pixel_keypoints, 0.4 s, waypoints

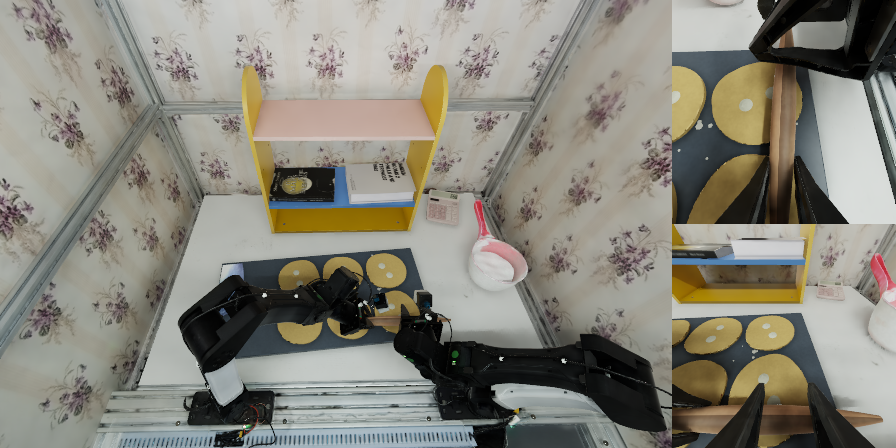R 206 229 829, -3 -46 89, 100 -2 2, 42. L 93 271 857, 69 43 58, 6 76 -65, 23. Camera 874, 1 -65 -76

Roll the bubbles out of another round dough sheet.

R588679499563626500588625500 L505628504534649512534639495
